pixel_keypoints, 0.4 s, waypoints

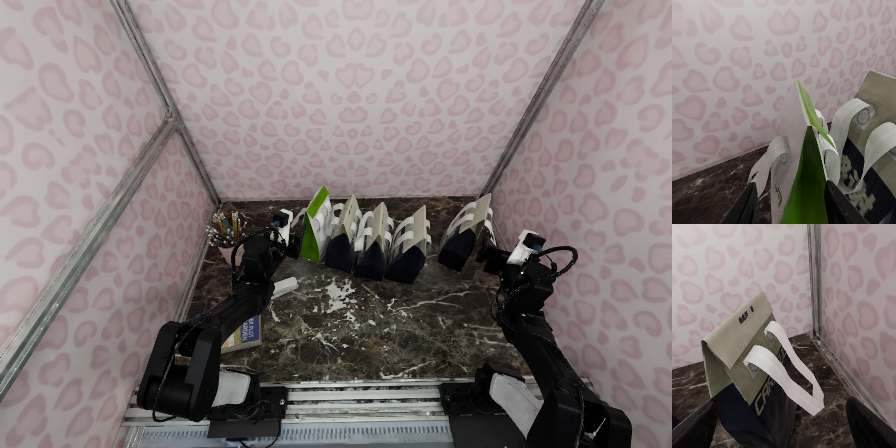R 463 56 780, 19 -69 70, 97 25 -1, 89. L -116 3 820, 40 -66 64, 91 34 -21, 47. Camera 877, -1 -63 -77

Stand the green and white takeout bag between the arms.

R676583499646523498684535498 L439542484471502481453491480
